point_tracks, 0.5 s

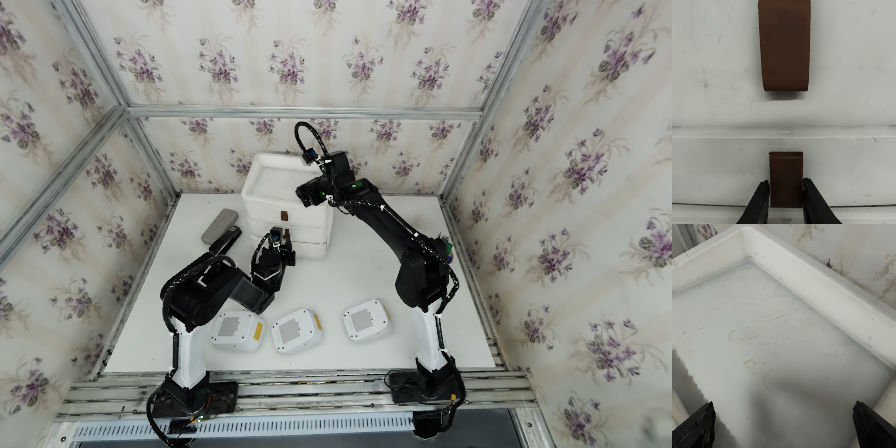R -77 -117 890, -53 -17 83, 77 -51 38, 89. L -167 44 952, 11 -70 71, 99 12 -3, 20. Camera 882, 3 -64 -77
0: (331.1, 189.0, 0.791)
1: (296.6, 194.5, 0.870)
2: (325.0, 178.2, 0.911)
10: (276.0, 266.7, 0.867)
11: (291.1, 238.2, 0.951)
12: (279.2, 236.8, 0.952)

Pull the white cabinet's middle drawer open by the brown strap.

0: (333.2, 197.3, 0.804)
1: (299.4, 203.2, 0.884)
2: (327.5, 186.8, 0.926)
10: (274.2, 271.6, 0.854)
11: (287.9, 242.2, 0.939)
12: (279.6, 241.3, 0.940)
